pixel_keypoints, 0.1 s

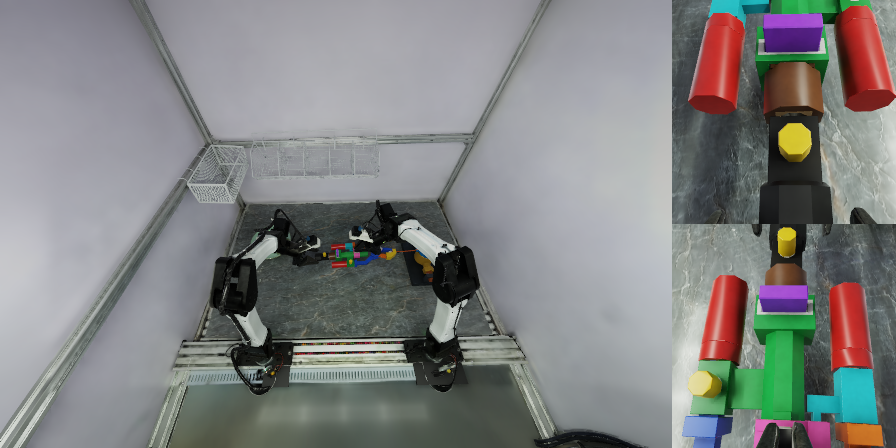R 88 104 864, -73 47 50, -5 -77 64, 8. L -88 136 889, 79 33 51, 6 80 -60, 55. Camera 889, -1 -62 -78

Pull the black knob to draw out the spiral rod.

R545519500522540505521535495 L455537509480563499481536510
